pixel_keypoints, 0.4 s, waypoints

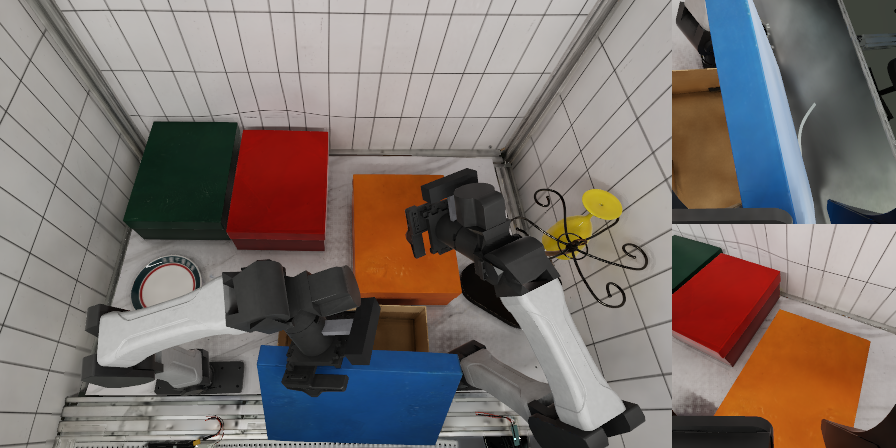R 182 16 754, -33 -32 89, 91 -36 21, 74. L -30 246 623, 42 74 53, -25 65 -71, 74. Camera 959, 1 -46 -89

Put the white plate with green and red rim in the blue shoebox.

R626546500 L442725407468829426487737428
